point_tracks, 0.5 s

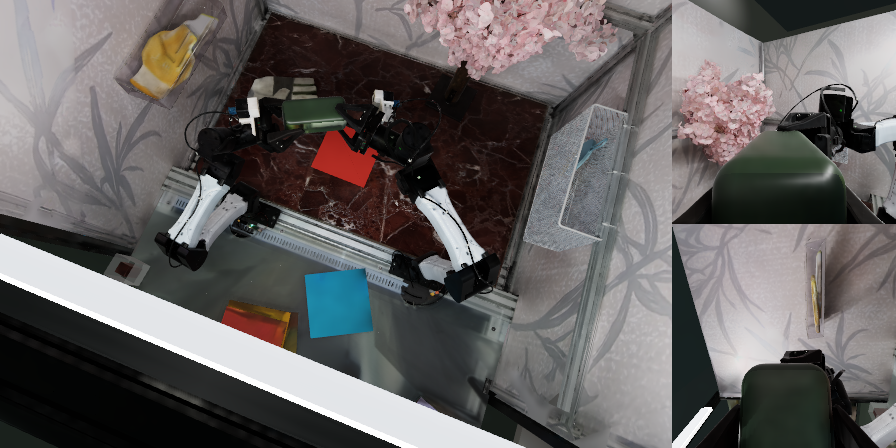R 10 -244 809, -88 -48 2, -12 24 96, 56. L -91 -240 799, 92 -21 -32, 14 97 -21, 64. Camera 1176, 0 -21 -98
0: (386.5, 142.0, 0.807)
1: (342.5, 107.8, 0.772)
2: (338.2, 125.7, 0.845)
10: (250.7, 133.2, 0.837)
11: (298.0, 134.9, 0.790)
12: (293.5, 101.2, 0.808)

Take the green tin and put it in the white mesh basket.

0: (386.5, 141.9, 0.806)
1: (341.2, 112.8, 0.791)
2: (339.3, 121.2, 0.826)
10: (250.6, 133.2, 0.837)
11: (298.5, 139.1, 0.788)
12: (293.0, 97.1, 0.810)
